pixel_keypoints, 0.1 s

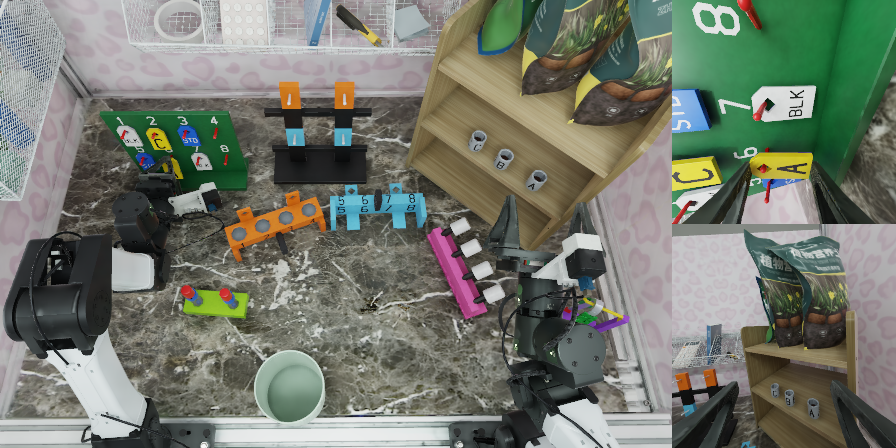R 284 -21 634, 9 -99 7, 99 10 8, 94. L -334 -104 944, 0 -78 62, 0 62 78, 56. Camera 896, 1 -40 -91

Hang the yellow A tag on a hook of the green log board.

R702609500 L324492500342441498332405503
